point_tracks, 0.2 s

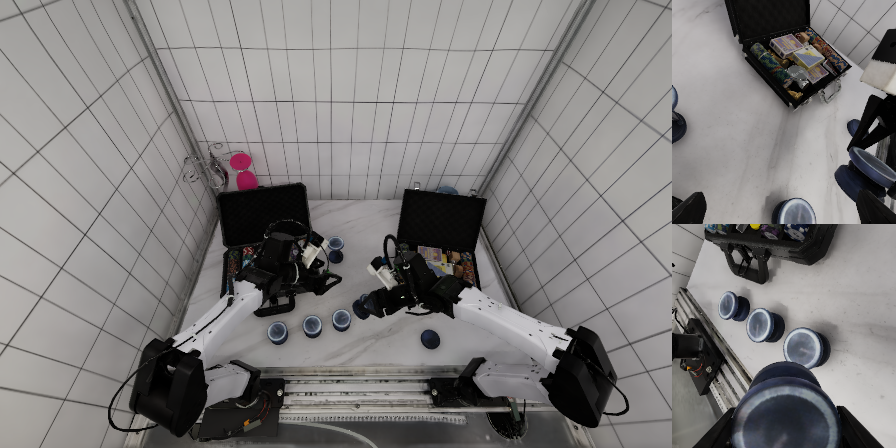R 95 226 766, -71 37 60, 63 -4 78, 61. L -21 137 785, 79 8 60, 55 35 -76, 92. Camera 892, 0 -64 -77
0: (406.2, 294.7, 0.694)
1: (361.5, 308.0, 0.734)
2: (376.8, 300.1, 0.797)
10: (291.8, 272.5, 0.712)
11: (339.4, 281.2, 0.742)
12: (319.1, 262.6, 0.827)

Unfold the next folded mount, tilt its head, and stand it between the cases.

0: (408.1, 291.1, 0.672)
1: (360.5, 297.7, 0.702)
2: (365.6, 295.7, 0.738)
10: (287.1, 280.3, 0.693)
11: (338.0, 288.6, 0.698)
12: (322.7, 265.6, 0.790)
